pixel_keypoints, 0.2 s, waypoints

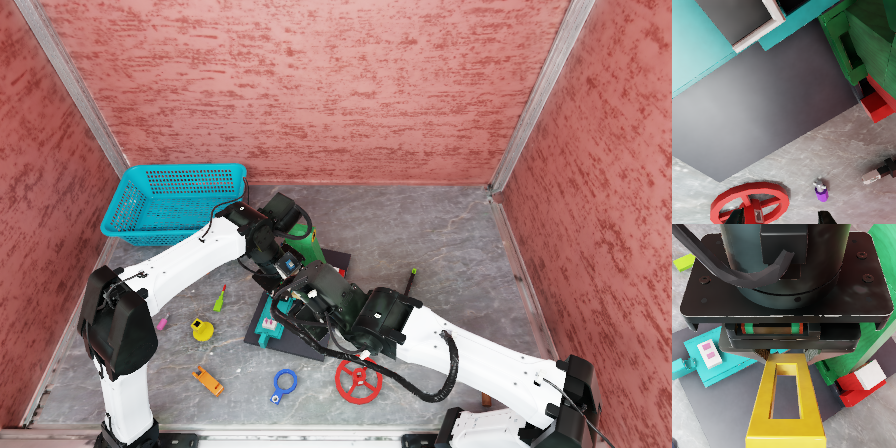R -49 138 724, -40 -2 91, 68 -68 28, 58. L -92 141 845, 32 61 72, 68 -68 27, 32. Camera 882, 1 -63 -78

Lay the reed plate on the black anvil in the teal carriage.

R493623531455625527485579527 L435552500466584499451607501
